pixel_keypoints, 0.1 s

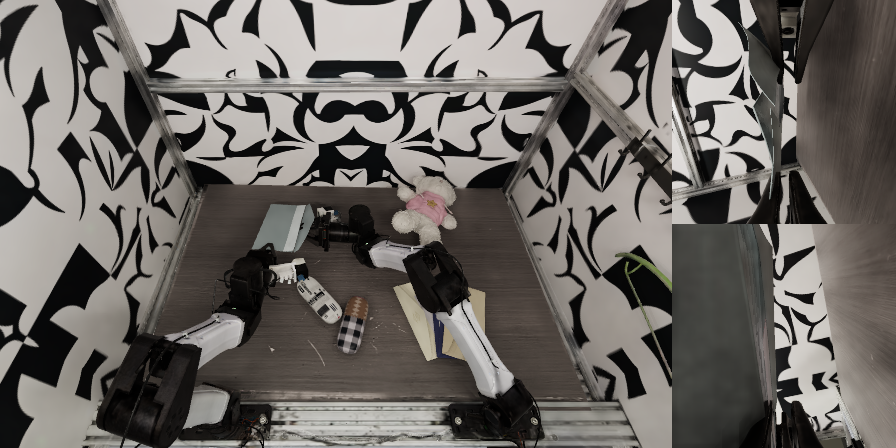R -106 17 976, -100 -7 5, -2 81 58, 11. L -176 65 895, 9 -59 80, -4 81 59, 5. Camera 904, 1 -62 -78

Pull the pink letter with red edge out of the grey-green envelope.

R505513500463504503464513497 L422585500435540497434533503
